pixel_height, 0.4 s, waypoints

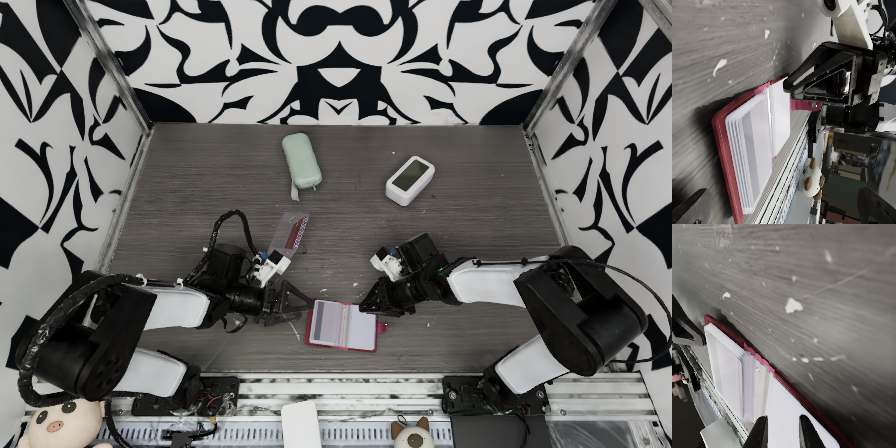R 76 816 271, -73 68 -10, 68 73 7, 18. L -66 779 253, 93 36 -6, 36 -93 -5, 87. Camera 839, 1 86 51, 100 -1 0

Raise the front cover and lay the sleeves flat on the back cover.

R371312012496501494499 L303317047494502498501
